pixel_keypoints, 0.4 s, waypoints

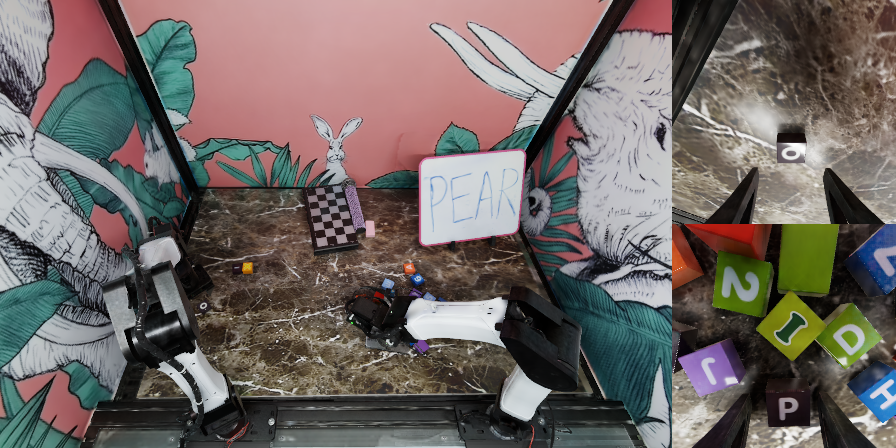R 126 301 855, 3 41 91, 99 13 -9, 54. L -369 201 874, -1 63 77, 75 -51 43, 54. Camera 863, 2 -64 -77

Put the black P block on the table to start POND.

R554662498542667497557670500 L348578500375601498351623502
